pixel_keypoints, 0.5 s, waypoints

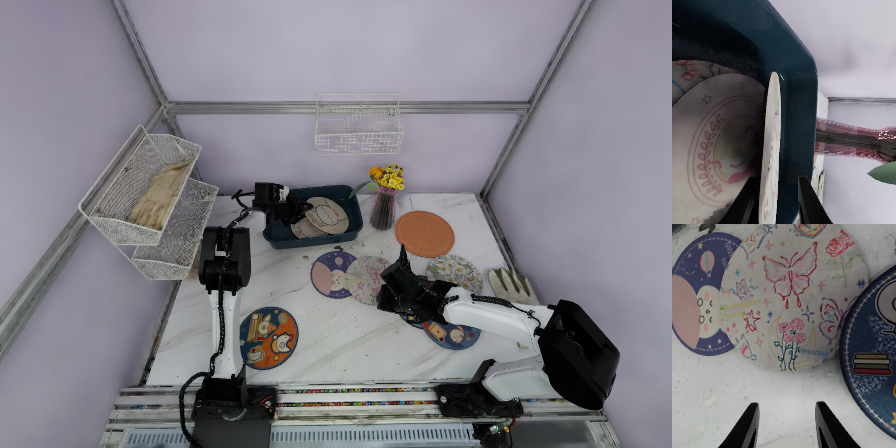R 142 218 859, -26 21 94, 94 27 20, 39. L -98 -52 1047, 74 -10 67, 47 -63 -62, 25. Camera 877, 0 -64 -77

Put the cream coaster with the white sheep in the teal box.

R569614500541610501556616499 L443490517472487534461502533
